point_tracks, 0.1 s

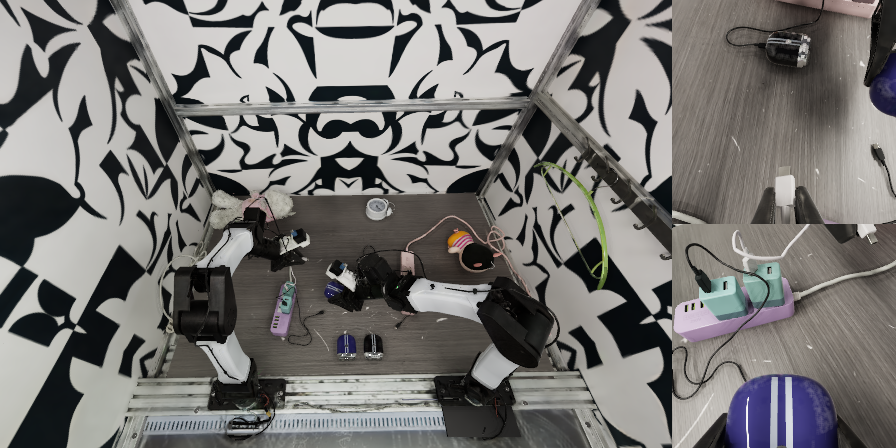R 0 205 858, -76 22 61, 33 -67 66, 57. L -112 112 895, 74 33 59, 15 77 -62, 10. Camera 901, 0 -62 -78
0: (369.2, 288.9, 0.784)
1: (331.6, 302.9, 0.832)
2: (340.2, 281.7, 0.883)
10: (266.9, 248.8, 0.825)
11: (300.7, 263.5, 0.886)
12: (300.1, 255.5, 0.905)

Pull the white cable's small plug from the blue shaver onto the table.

0: (363.9, 304.7, 0.750)
1: (329.2, 304.7, 0.827)
2: (342.3, 291.3, 0.860)
10: (272.7, 251.8, 0.815)
11: (303.7, 266.0, 0.888)
12: (302.9, 260.7, 0.900)
